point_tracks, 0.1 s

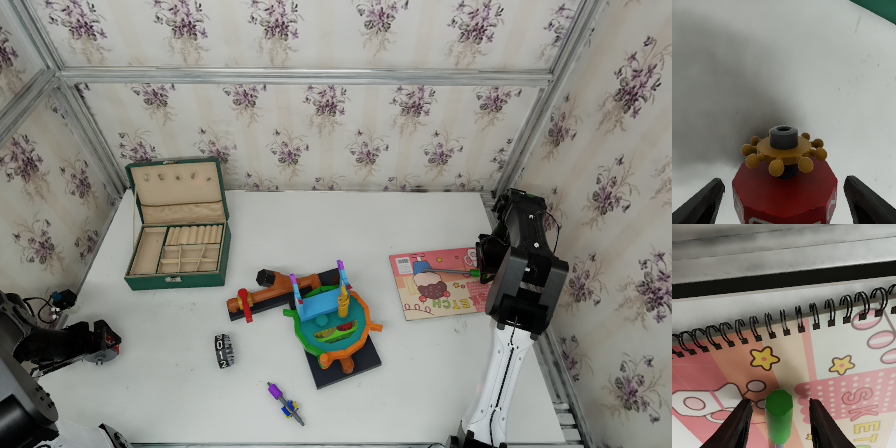R 376 123 1006, -8 66 75, -10 74 -67, 42. L -513 265 839, 19 34 92, 93 -37 -6, 89. Camera 867, 2 -65 -76
0: (500.9, 242.7, 0.916)
1: (481.0, 262.4, 1.026)
2: (484.5, 282.1, 0.985)
10: (46.7, 344.8, 0.728)
11: (118.5, 339.0, 0.835)
12: (73.1, 356.9, 0.842)

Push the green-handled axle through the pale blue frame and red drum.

0: (500.5, 243.1, 0.917)
1: (480.7, 262.7, 1.027)
2: (484.3, 282.5, 0.986)
10: (49.1, 347.1, 0.732)
11: (120.6, 341.6, 0.838)
12: (75.7, 360.1, 0.844)
